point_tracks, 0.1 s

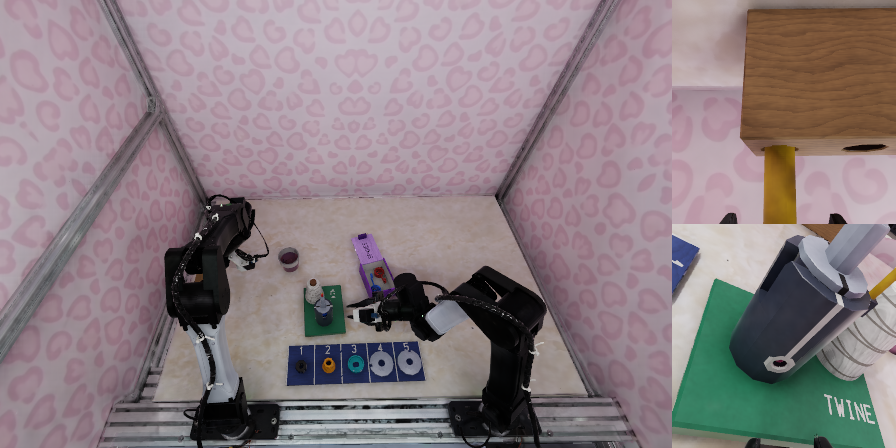R 46 248 882, -92 14 37, -8 -98 17, 25. L -379 110 908, -70 50 52, 6 75 -65, 44. Camera 884, -1 -64 -77
0: (394.0, 310.0, 0.837)
1: (352.8, 319.6, 0.878)
2: (351.5, 303.3, 0.886)
10: (227.2, 242.6, 0.847)
11: (203.5, 271.1, 0.888)
12: (208.2, 253.0, 0.929)

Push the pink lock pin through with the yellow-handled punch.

0: (394.0, 310.0, 0.837)
1: (352.8, 319.5, 0.878)
2: (351.5, 303.4, 0.886)
10: (225.1, 242.8, 0.849)
11: (201.7, 270.4, 0.893)
12: (206.4, 252.1, 0.933)
